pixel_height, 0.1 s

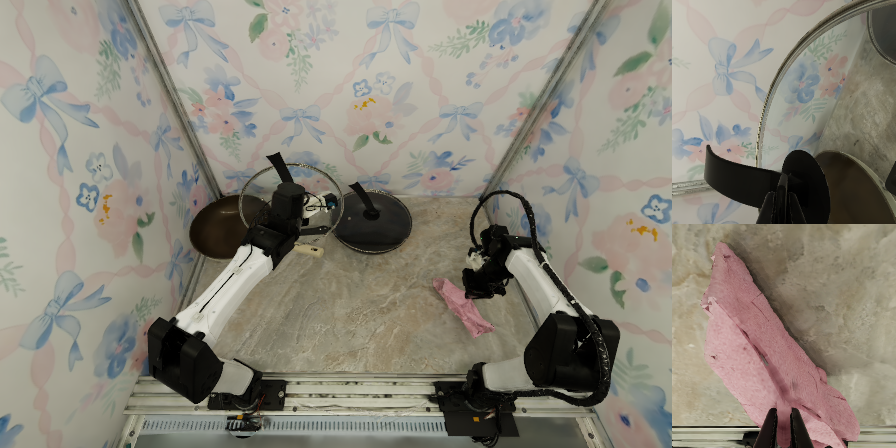R 403 761 355, -7 100 -1, 99 6 -13, 8. L -107 550 551, -2 33 94, 19 93 -32, 6. Camera 882, 1 77 63, 100 -1 0

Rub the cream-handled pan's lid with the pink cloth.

R471296103502501493492 L286193326501505499494
